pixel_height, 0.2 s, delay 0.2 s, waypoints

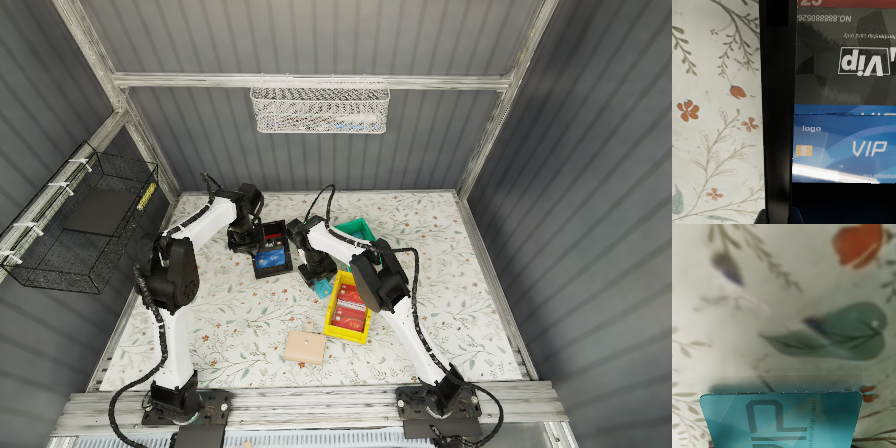R -49 858 468, 7 99 -9, 84 -1 54, 53. L -262 786 538, -1 100 6, 97 -1 23, 11. Camera 871, 0 77 64, 100 0 0

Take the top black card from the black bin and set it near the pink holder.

R315279006510496507499 L247253085501510502497
